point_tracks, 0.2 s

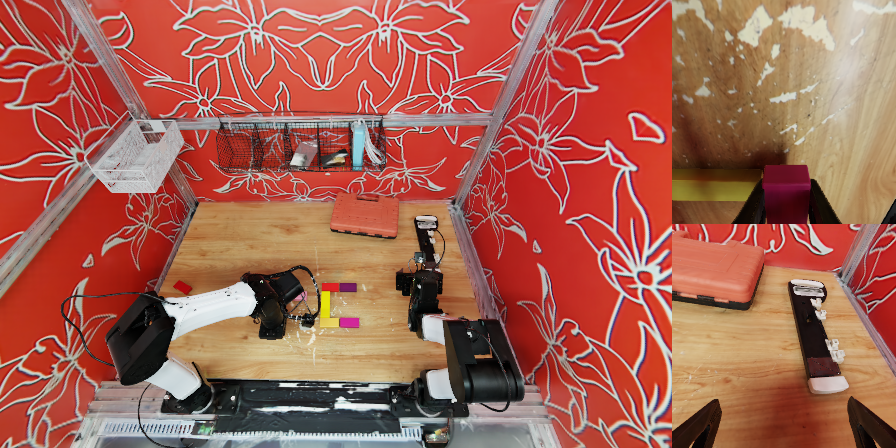R 267 157 921, 19 -40 90, 98 -1 -21, 93. L -173 320 849, 2 64 76, -1 77 -64, 28. Camera 899, -2 -64 -77
0: (420.5, 294.7, 0.813)
1: (399.9, 271.5, 0.933)
2: (435.5, 272.3, 0.909)
10: (270.6, 314.1, 0.757)
11: (277.5, 338.0, 0.834)
12: (279.6, 322.1, 0.864)

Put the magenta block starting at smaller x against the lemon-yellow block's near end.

0: (420.5, 294.6, 0.813)
1: (399.9, 271.4, 0.932)
2: (435.6, 272.2, 0.909)
10: (270.7, 314.2, 0.760)
11: (277.8, 335.6, 0.841)
12: (279.4, 323.9, 0.864)
